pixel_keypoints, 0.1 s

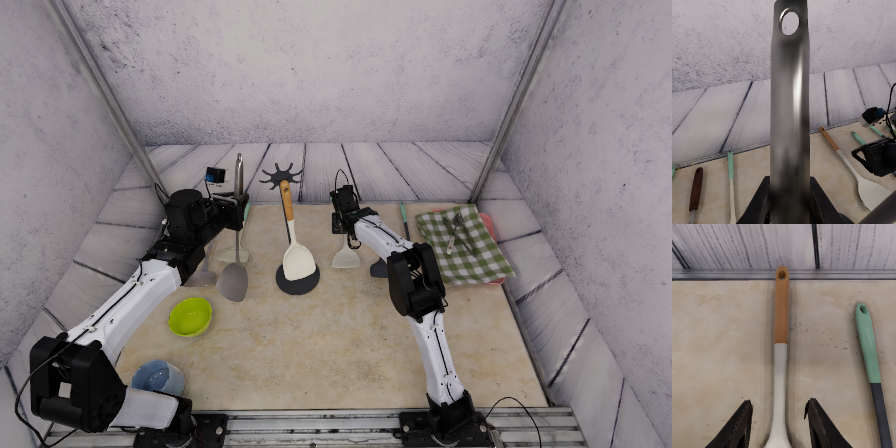R 36 -5 1075, -2 -2 100, 100 -1 2, 35. L -241 -68 820, 32 -55 77, 95 22 -24, 22. Camera 891, 0 -67 -74

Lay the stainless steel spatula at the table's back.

R514500471501493473521492474 L378484533408456545402455538
